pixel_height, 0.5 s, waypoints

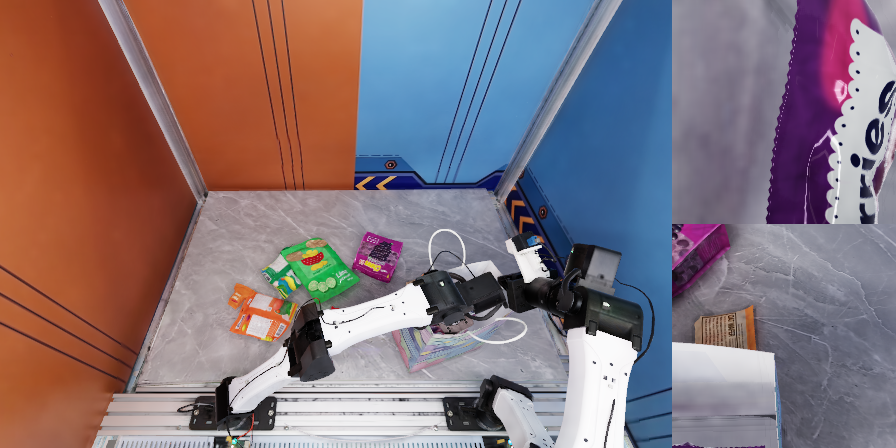R 366 615 350, -19 72 67, 96 0 28, 2. L 259 714 330, 29 87 39, 44 24 -87, 8. Camera 879, -1 77 64, 100 1 0

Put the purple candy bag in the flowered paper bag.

R505281264500500500498 L445310164499500500492
